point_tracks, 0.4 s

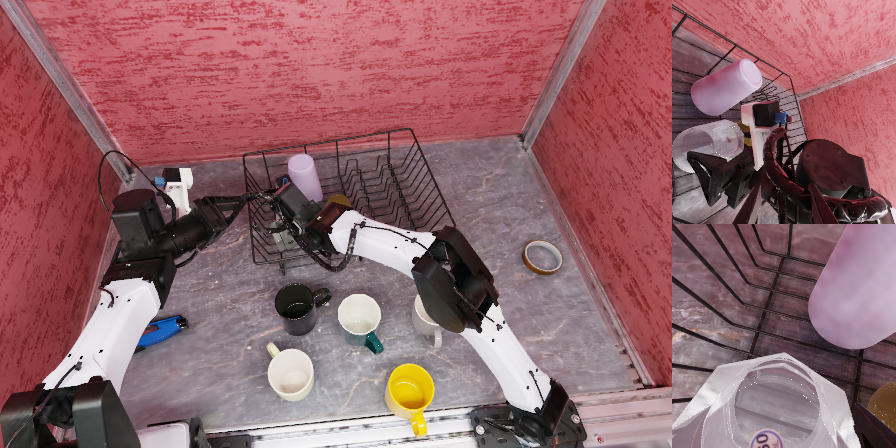R -93 0 942, -28 -7 96, 89 -40 23, 86. L -186 -33 754, 64 -45 62, 50 -37 -79, 32. Camera 854, -2 -56 -83
0: (306.6, 228.1, 0.827)
1: (275.1, 233.4, 0.930)
2: (316.4, 215.1, 0.954)
10: (180.2, 236.4, 0.680)
11: (241.0, 200.4, 0.734)
12: (232.6, 211.6, 0.775)

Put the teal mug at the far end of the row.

0: (307.8, 220.1, 0.786)
1: (274.7, 227.7, 0.888)
2: (317.6, 207.8, 0.913)
